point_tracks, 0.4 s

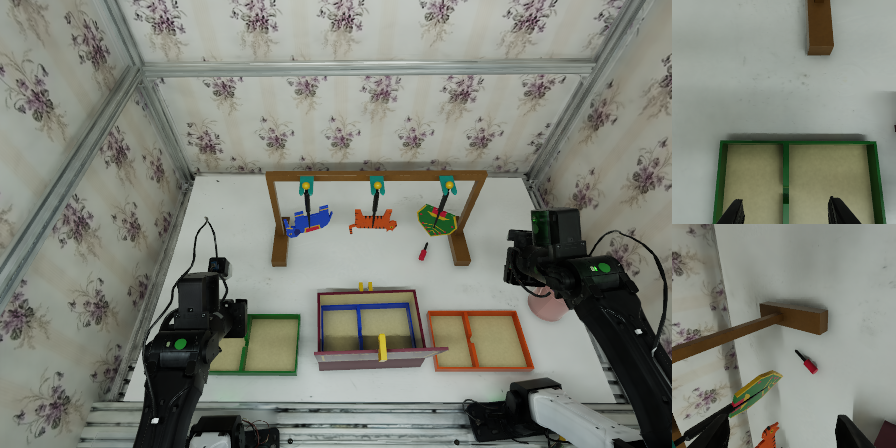R 373 61 779, 5 -7 100, -6 100 8, 60. L -220 177 764, 0 -2 100, 100 -1 0, 46. Camera 891, 0 -61 -79
0: (539.6, 262.8, 0.660)
1: (513.2, 234.1, 0.776)
2: (509.4, 271.3, 0.782)
10: (210.9, 326.2, 0.644)
11: (246.5, 308.8, 0.764)
12: (214.8, 308.9, 0.764)

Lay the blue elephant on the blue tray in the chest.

0: (502.7, 260.5, 0.679)
1: (482.3, 222.6, 0.784)
2: (486.6, 257.1, 0.804)
10: (211.0, 326.1, 0.644)
11: (246.5, 308.7, 0.764)
12: (214.8, 308.9, 0.764)
